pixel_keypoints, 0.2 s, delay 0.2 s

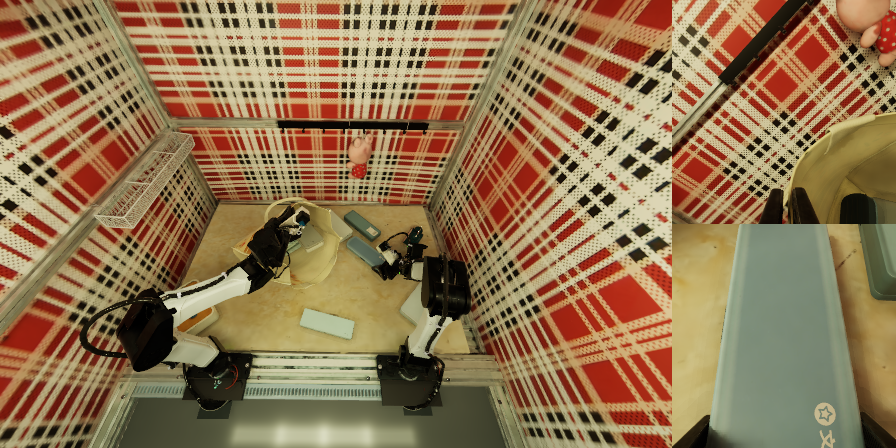R 191 169 997, -57 -1 82, 69 -54 48, 74. L -151 -45 759, 15 -80 57, 70 50 51, 5. Camera 895, 1 -64 -77

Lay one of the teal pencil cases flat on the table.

R566565505536569498550547507 L445527505458485503454481510
